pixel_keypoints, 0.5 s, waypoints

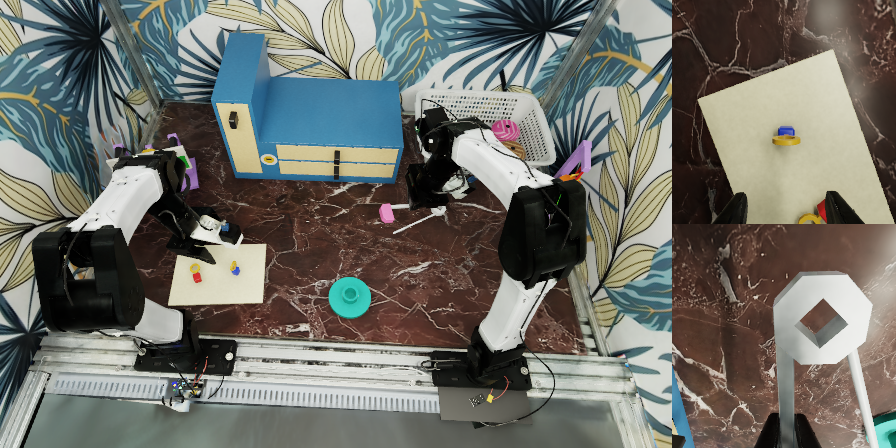R 179 -45 898, -20 47 86, 18 88 -43, 7. L -258 57 833, 36 57 73, -29 82 -50, 43. Camera 848, 2 -52 -86

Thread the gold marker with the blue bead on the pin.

R587389495561430492563440497 L344490500373560498388519502
